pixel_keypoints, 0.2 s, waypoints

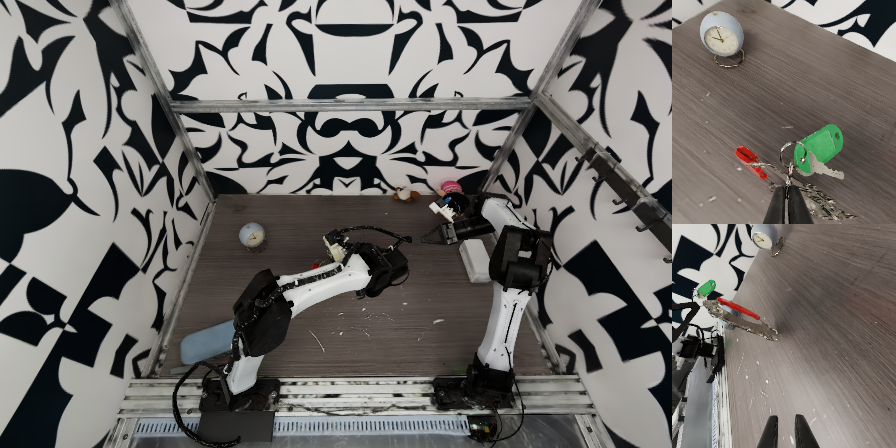R 284 48 904, -92 26 29, 31 3 95, 12. L -4 105 804, -46 -16 88, 81 -49 33, 1. Camera 885, 1 -62 -78

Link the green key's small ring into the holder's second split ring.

R628508500588523505589522495 L530586512509563508505566511
